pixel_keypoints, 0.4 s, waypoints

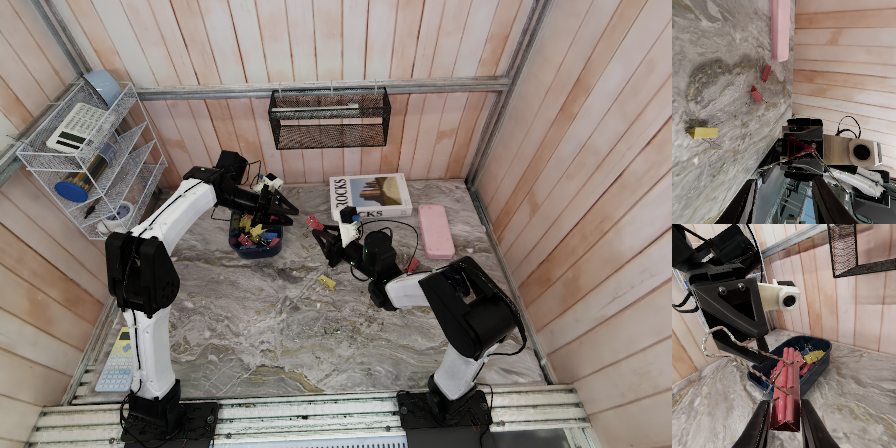R -40 17 835, -77 -48 42, 63 -44 64, 21. L -114 -20 836, 92 30 27, 40 -59 -70, 37. Camera 857, -2 -64 -77

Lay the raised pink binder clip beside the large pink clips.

R543570492500542507505536498 L400462530445488559436498550
